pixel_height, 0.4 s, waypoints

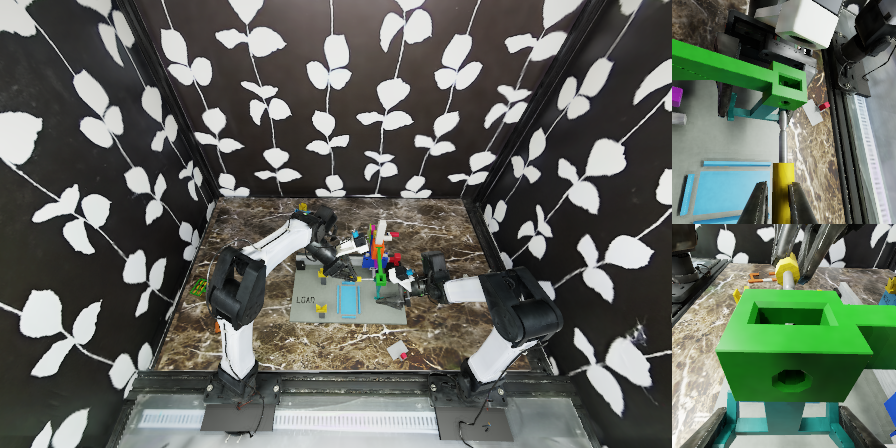R 143 791 382, -97 26 2, 1 -3 100, 67. L 56 716 387, 71 61 -34, -2 -47 -88, 13. Camera 883, 1 77 63, 100 -1 0

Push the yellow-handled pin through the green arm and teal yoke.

R379289095501501500459 L353277167500500500487
